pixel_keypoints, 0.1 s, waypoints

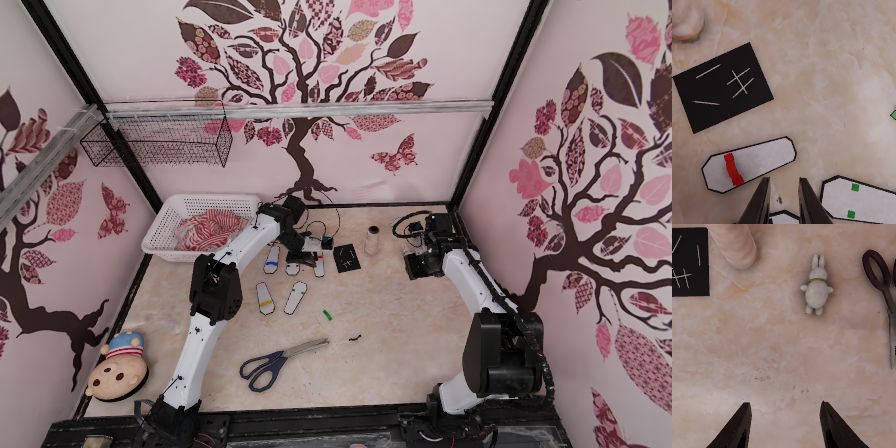R 232 127 893, -10 30 95, 97 -17 15, 52. L -72 118 983, 49 60 63, -17 78 -61, 23. Camera 894, 0 -66 -75

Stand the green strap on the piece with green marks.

R596554499566570499592561500 L465538448477586451486565454
